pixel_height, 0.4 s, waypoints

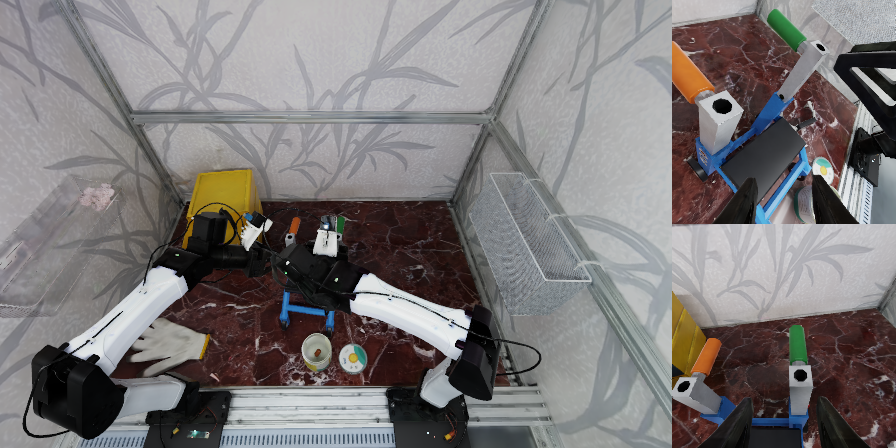R -11 601 429, 12 39 91, 99 2 -14, 49. L -144 643 413, 83 48 29, 52 -46 -72, 39. Camera 903, 1 77 64, 100 -1 0

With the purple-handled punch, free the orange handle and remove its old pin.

R307247280494502495501 L260245252526511542498
